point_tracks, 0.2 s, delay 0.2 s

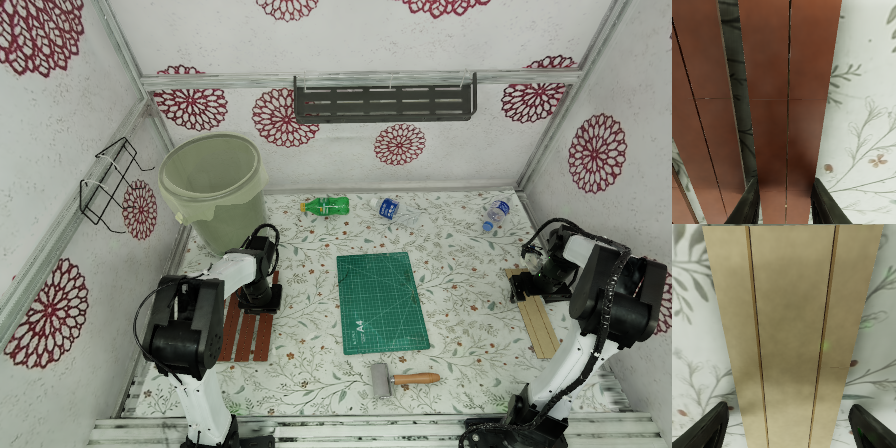R 530 204 944, 2 63 77, 100 -1 -2, 88. L -187 233 931, 2 63 78, 100 0 -2, 35. Camera 878, -2 -64 -77
0: (550.9, 276.1, 0.851)
1: (510.7, 298.9, 0.945)
2: (550.7, 298.7, 0.943)
10: (257.8, 289.5, 0.838)
11: (276.8, 310.9, 0.931)
12: (256.3, 310.8, 0.932)

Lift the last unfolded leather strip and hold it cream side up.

0: (549.9, 277.1, 0.853)
1: (514.9, 300.2, 0.946)
2: (544.9, 299.8, 0.945)
10: (256.3, 285.8, 0.823)
11: (278.5, 307.9, 0.916)
12: (252.1, 307.8, 0.917)
